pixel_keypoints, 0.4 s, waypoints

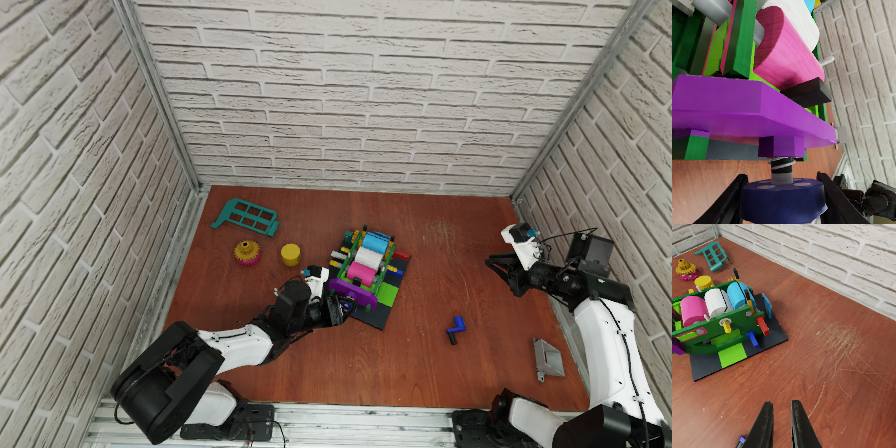R 361 86 777, -54 -19 82, 78 -48 40, 15. L 27 206 846, 80 -6 60, 56 -29 -78, 49. Camera 905, 4 -61 -79

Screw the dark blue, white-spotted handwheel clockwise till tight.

R711581500652561502659550498 L478638474520622514502620492
